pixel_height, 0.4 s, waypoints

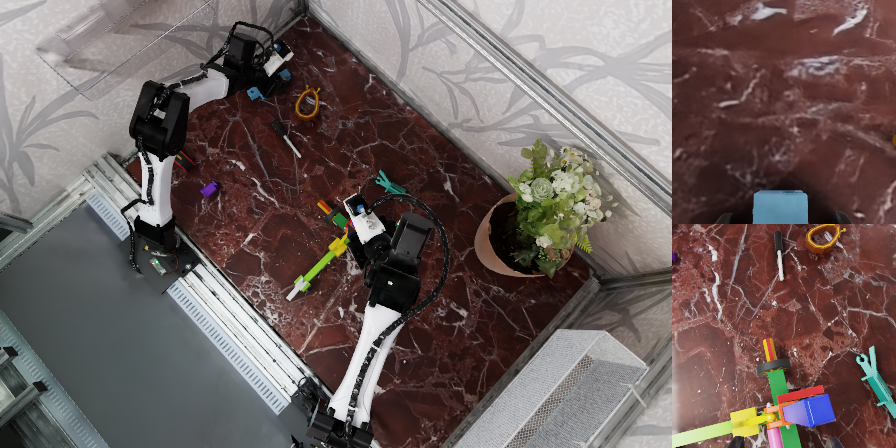R 49 898 195, -36 69 63, 86 -3 52, 36. L -155 1152 683, 59 71 39, 56 -1 -83, 44. Camera 1166, 0 98 21, 100 0 0

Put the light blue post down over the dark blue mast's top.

R359224268500500500501 L286075016503501499501
